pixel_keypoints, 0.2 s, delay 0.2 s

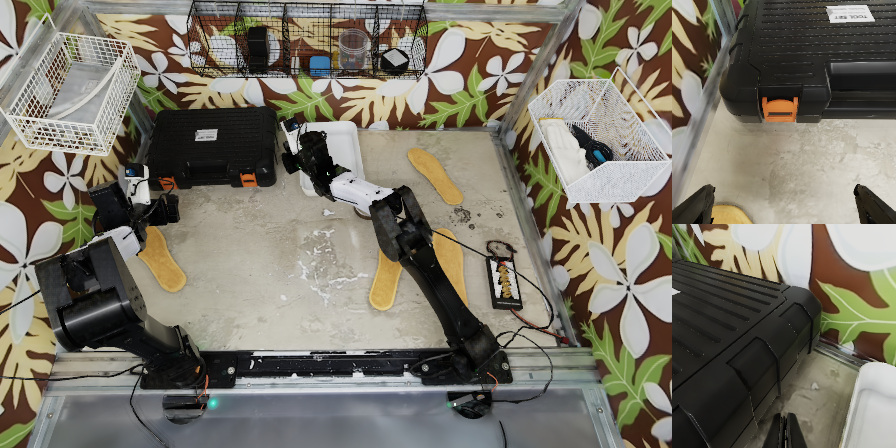R -141 -227 1064, -57 -51 65, 81 -49 32, 0. L -450 -60 923, -6 -41 91, 100 -4 5, 90. Camera 871, 2 -52 -85

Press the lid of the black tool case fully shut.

R470410500445389497449384498 L301493500344463500300466500
